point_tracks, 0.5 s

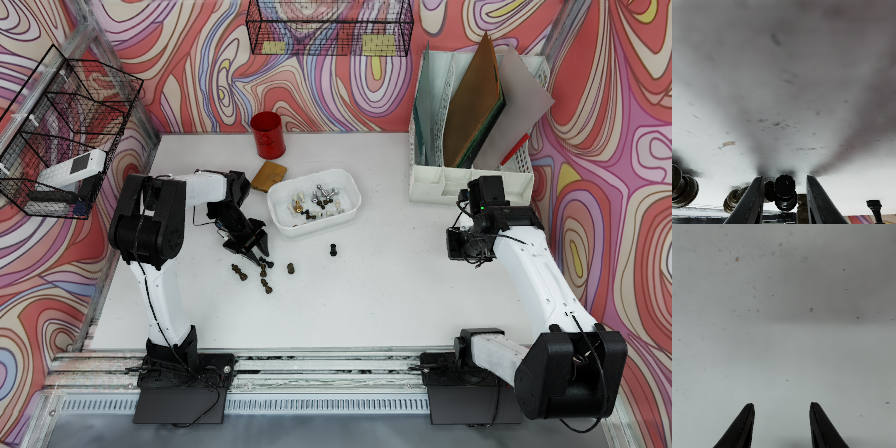R 278 58 851, 1 25 97, 100 -1 -1, 37. L -194 85 983, 38 71 59, 57 -68 46, 31. Camera 879, -1 -56 -83
0: (479.7, 239.0, 0.734)
1: (447.8, 250.2, 0.851)
2: (473.3, 250.0, 0.850)
10: (235.9, 224.0, 0.912)
11: (267.2, 250.0, 0.995)
12: (254.1, 264.3, 0.972)

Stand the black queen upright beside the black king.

0: (479.7, 239.1, 0.734)
1: (447.7, 250.2, 0.851)
2: (473.5, 250.1, 0.850)
10: (235.9, 224.5, 0.912)
11: (263.8, 254.3, 0.989)
12: (257.6, 261.0, 0.978)
